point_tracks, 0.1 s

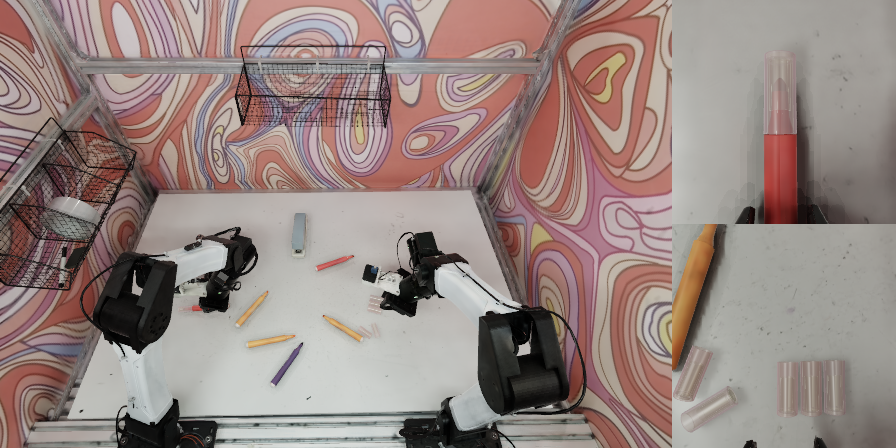R 125 196 880, -47 44 76, 28 -74 61, 27. L -342 219 933, -50 60 63, -8 -75 65, 23. Camera 878, 0 -63 -77
0: (416.3, 287.1, 0.788)
1: (383.7, 310.1, 0.865)
2: (387.3, 293.7, 0.894)
10: (220.8, 284.0, 0.857)
11: (209.0, 298.8, 0.947)
12: (206.5, 313.3, 0.919)

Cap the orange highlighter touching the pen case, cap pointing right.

0: (411.4, 291.9, 0.808)
1: (379.7, 313.1, 0.887)
2: (383.5, 297.3, 0.914)
10: (219.0, 276.0, 0.827)
11: (208.1, 292.0, 0.918)
12: (204.3, 306.7, 0.889)
